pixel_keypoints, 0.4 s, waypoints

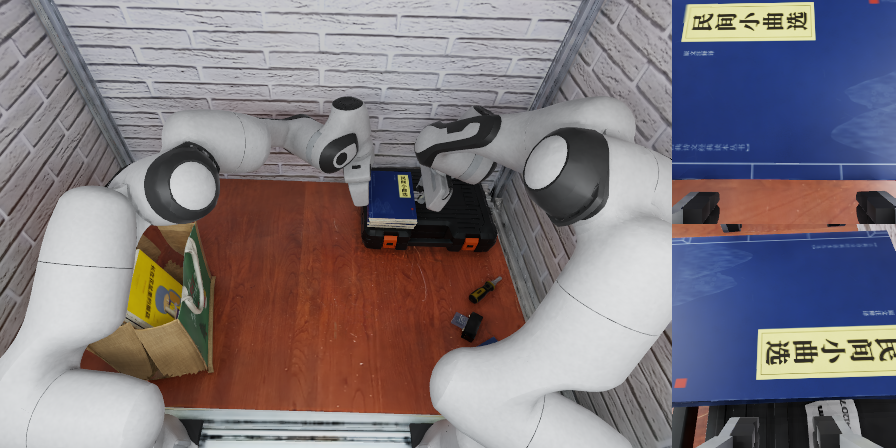R 239 -86 1059, -36 58 72, 5 -77 64, 29. L 76 -98 1059, 18 62 77, -3 78 -62, 76. Camera 891, 3 -63 -78

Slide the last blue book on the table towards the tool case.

R612407497587462494584440499 L518398494524467490524427496
